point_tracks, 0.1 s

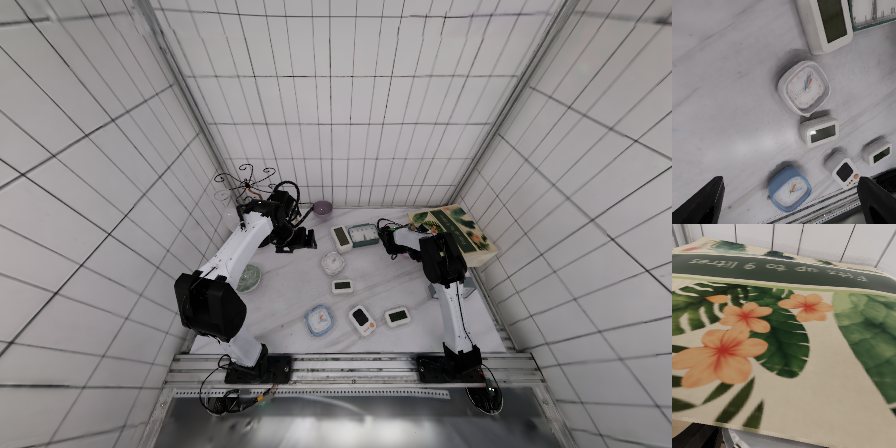R 403 98 882, 94 -1 34, 27 62 -73, 82. L -119 87 709, 36 51 79, 93 -18 -31, 92. Camera 800, 0 -65 -76
0: (403.9, 247.1, 0.841)
1: (419.3, 238.2, 0.919)
2: (433.1, 254.3, 0.844)
10: (284.2, 232.6, 0.615)
11: (317.0, 246.0, 0.692)
12: (289.5, 250.4, 0.726)

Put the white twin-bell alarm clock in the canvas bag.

0: (407.0, 247.7, 0.846)
1: (424.7, 243.0, 0.910)
2: (432.8, 252.5, 0.864)
10: (284.1, 232.6, 0.615)
11: (317.0, 246.0, 0.692)
12: (289.5, 250.4, 0.726)
